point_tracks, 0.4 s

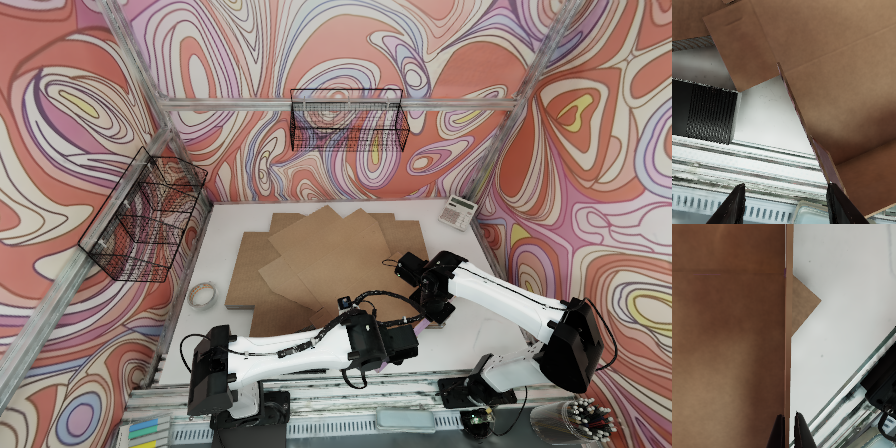R 264 261 780, 17 64 75, 62 52 -59, 8. L 44 304 679, -5 36 93, 96 -23 14, 49. Camera 887, 1 -64 -77
0: (432.9, 297.1, 0.691)
1: (425.0, 312.5, 0.788)
2: (433.0, 319.4, 0.772)
10: (359.9, 350.9, 0.567)
11: (367.0, 343.3, 0.684)
12: (340.1, 351.5, 0.675)

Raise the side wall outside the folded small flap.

0: (446.2, 282.8, 0.659)
1: (431.0, 295.7, 0.766)
2: (445.7, 305.4, 0.745)
10: (374.2, 334.9, 0.585)
11: (374.6, 332.4, 0.705)
12: (347.4, 353.5, 0.670)
